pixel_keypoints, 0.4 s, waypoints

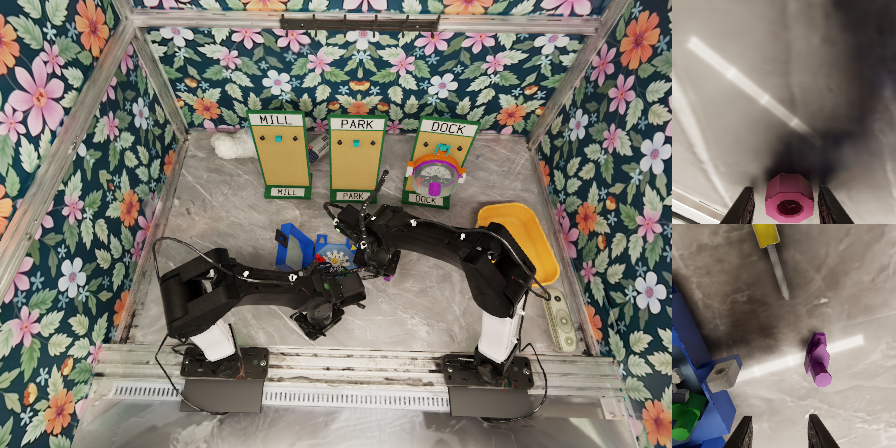R 103 115 1002, 9 44 90, 94 25 -22, 33. L -38 255 981, -1 52 85, 78 -53 33, 36. Camera 990, 0 -51 -86

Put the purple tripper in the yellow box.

R551544487537560492561573491 L483629500493644499477662501
